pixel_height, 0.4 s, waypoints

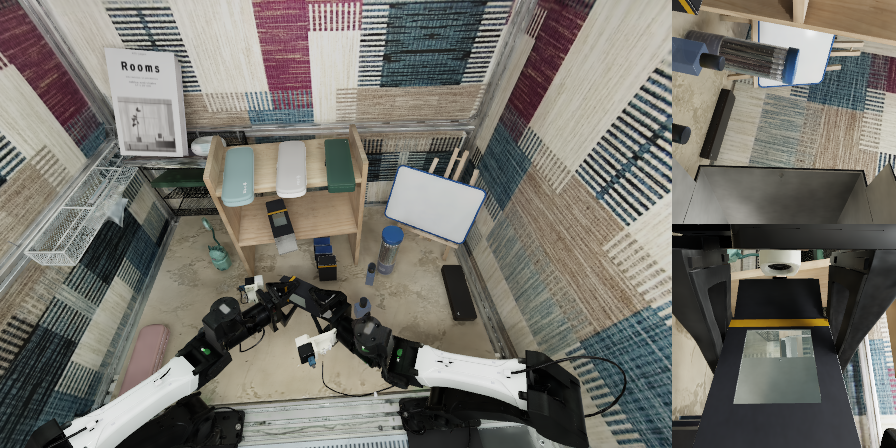R -53 661 294, -74 14 66, 0 -98 20, 92. L -105 665 327, 75 16 64, 2 -98 21, 61. Camera 900, 0 77 64, 100 0 0

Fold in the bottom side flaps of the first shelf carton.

R325308241502500505501 L295293234500499500497
